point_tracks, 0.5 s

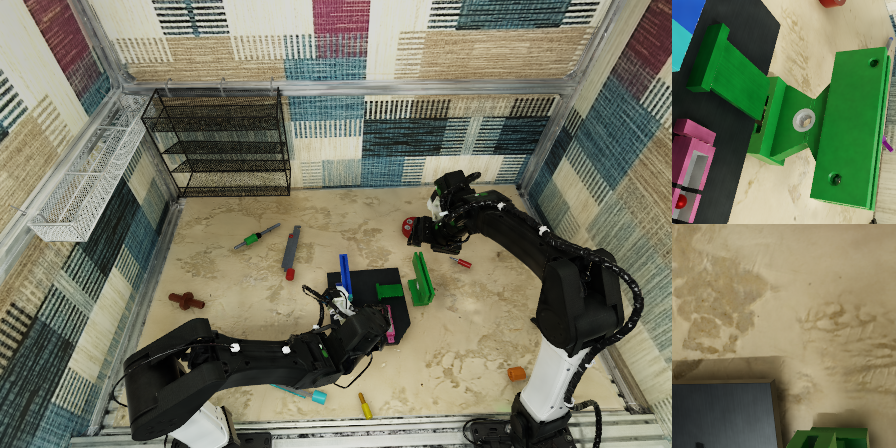R 219 51 929, -28 35 89, 95 23 21, 68. L 98 197 822, 48 -24 84, 46 -75 -48, 23. Camera 872, -1 -65 -76
0: (450.2, 228.0, 0.822)
1: (407.5, 240.6, 0.920)
2: (439.3, 248.2, 0.938)
10: (356.8, 340.4, 0.721)
11: (385.5, 306.8, 0.812)
12: (375.3, 319.0, 0.832)

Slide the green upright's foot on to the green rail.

0: (443.2, 248.1, 0.773)
1: (410.2, 268.1, 0.879)
2: (447.2, 266.4, 0.883)
10: (356.8, 340.4, 0.721)
11: (385.5, 306.8, 0.812)
12: (375.5, 318.9, 0.832)
